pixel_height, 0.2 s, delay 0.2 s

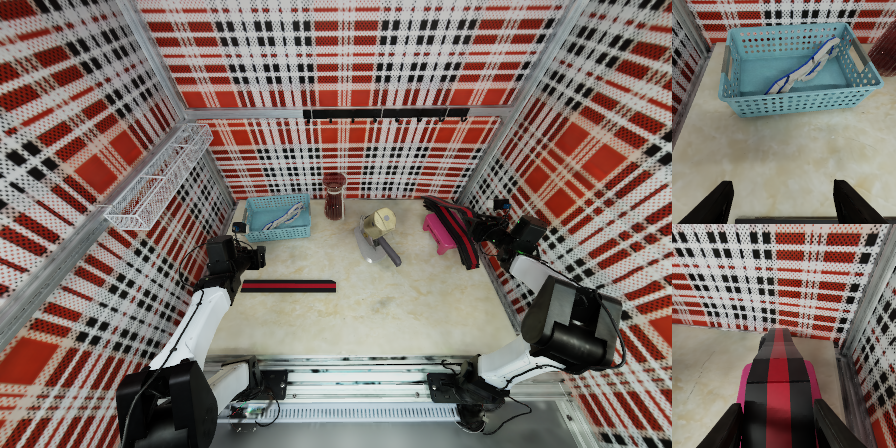R 484 592 513, -20 28 94, 98 3 20, 49. L -287 631 409, 0 58 81, 100 -1 0, 70. Camera 798, 0 77 64, 100 0 0

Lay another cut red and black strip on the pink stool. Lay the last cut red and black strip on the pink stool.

R473232174498497496487 L253250167500500500501
